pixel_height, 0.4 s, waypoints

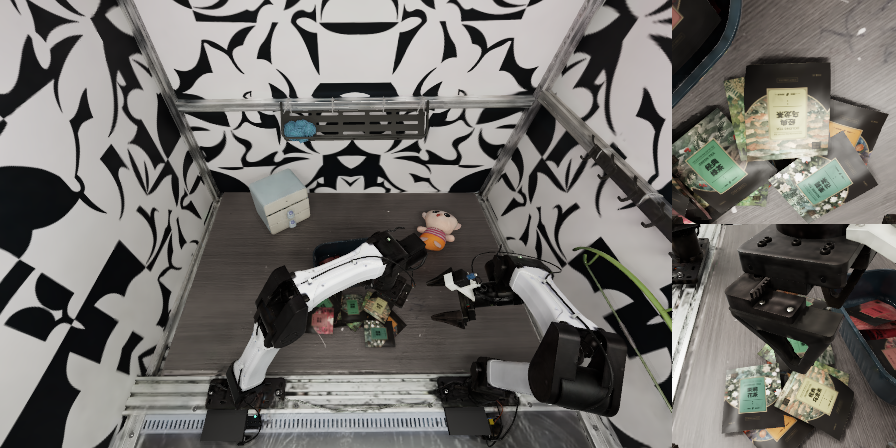R 255 699 310, -91 40 7, 7 0 100, 86. L 128 744 354, 6 99 11, 84 1 -54, 86. Camera 883, 0 78 63, 100 0 0

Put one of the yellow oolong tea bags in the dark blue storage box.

R434300183499500500501 L383289135513499492501
